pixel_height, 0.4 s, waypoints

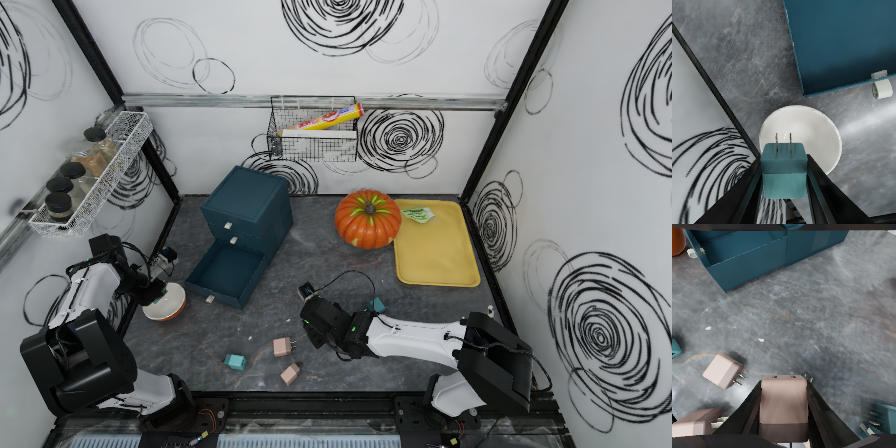R -52 793 332, -40 76 51, 78 -1 63, 40. L -494 777 405, -3 95 32, 83 20 -52, 40. Camera 887, 1 77 64, 100 -1 0

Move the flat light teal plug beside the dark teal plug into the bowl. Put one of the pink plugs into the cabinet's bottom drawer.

R250289133504456509460 L159290102498502498460
